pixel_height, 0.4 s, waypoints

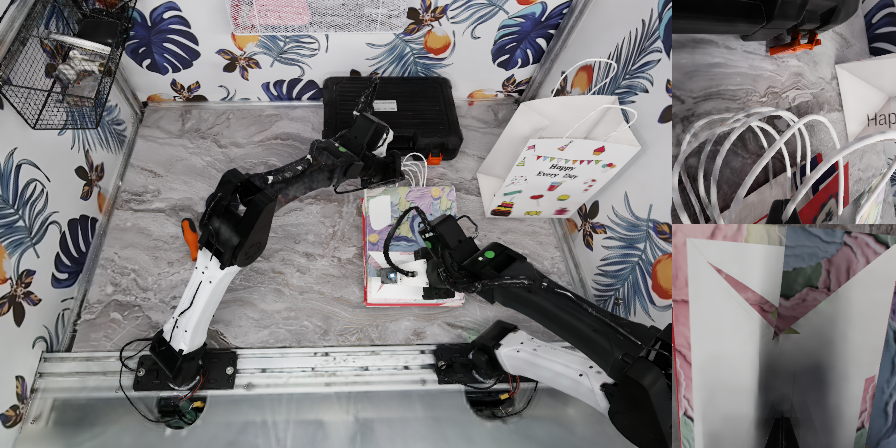R 176 777 321, -25 91 33, -6 -35 93, 0. L 155 749 562, 71 66 26, 71 -67 -22, 3. Camera 837, 0 87 50, 100 0 0

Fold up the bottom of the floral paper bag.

R414275044501498504500 L401179082498501499497
